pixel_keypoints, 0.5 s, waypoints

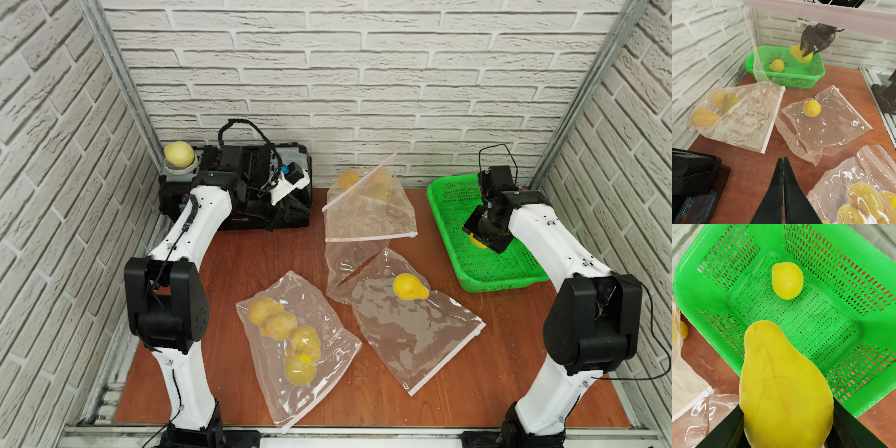R 358 30 918, 17 26 95, 78 56 -29, 53. L -71 -26 858, 84 17 51, 24 73 -64, 0. Camera 887, 0 -63 -77

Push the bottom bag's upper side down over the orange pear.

R671510542645513535669531543 L443454509491475513489465512
